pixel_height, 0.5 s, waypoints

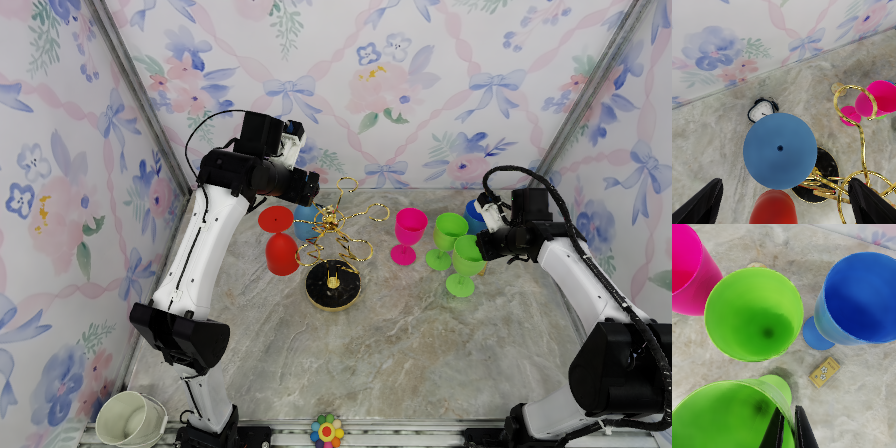R 350 721 515, -15 83 54, 95 -2 30, 10. L -90 549 551, 29 73 62, 91 -1 -41, 92. Camera 902, -1 78 62, 100 1 0

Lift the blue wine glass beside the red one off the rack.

R479245176499498503490 L297184342497497501501
